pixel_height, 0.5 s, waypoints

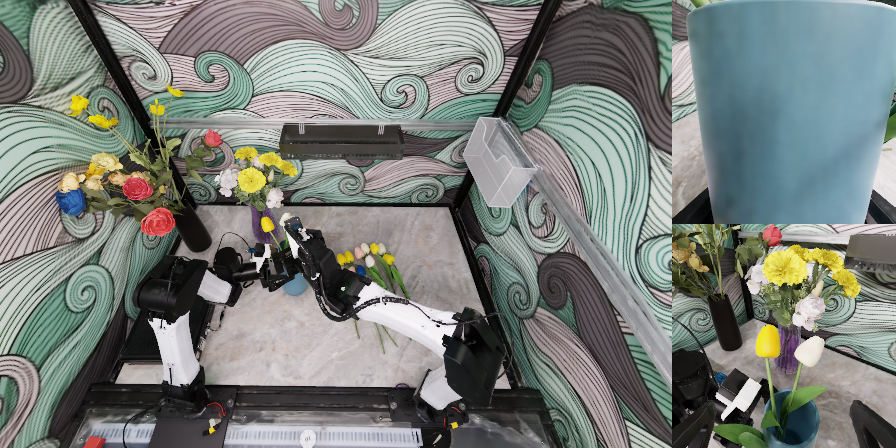R -122 585 453, -54 21 81, 83 0 56, 93. L -148 759 487, 98 2 21, 21 -2 -98, 86. Camera 886, 0 75 66, 100 0 0

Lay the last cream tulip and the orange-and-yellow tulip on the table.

R275221271498502500501 L289265127500500500484
